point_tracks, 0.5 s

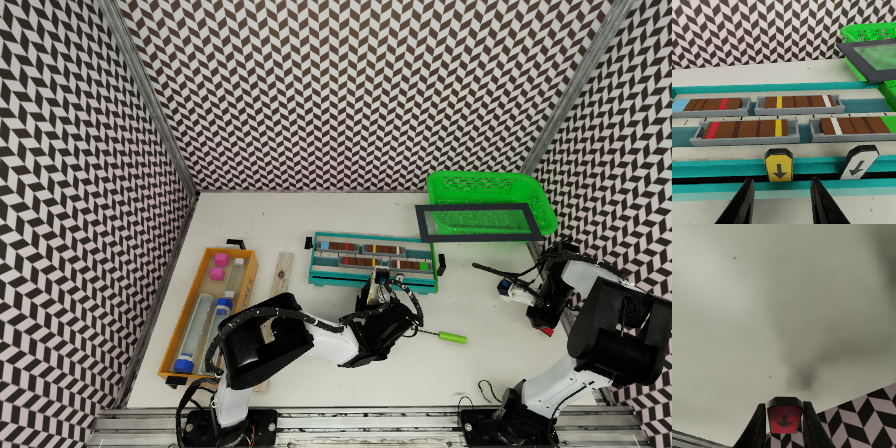R 523 251 878, 16 68 72, 62 -63 46, 21. L 103 154 865, 8 -56 82, 100 9 -4, 36. Camera 883, 1 -63 -77
0: (552.2, 296.8, 0.792)
1: (535.5, 327.3, 0.869)
2: (541.1, 315.1, 0.888)
10: (377.2, 322.0, 0.766)
11: (387.4, 285.5, 0.864)
12: (365.6, 283.4, 0.866)

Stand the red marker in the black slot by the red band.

0: (539.4, 300.3, 0.745)
1: (511.6, 324.2, 0.835)
2: (517.5, 316.9, 0.847)
10: (361.3, 318.8, 0.739)
11: (376.0, 285.0, 0.842)
12: (348.6, 282.5, 0.845)
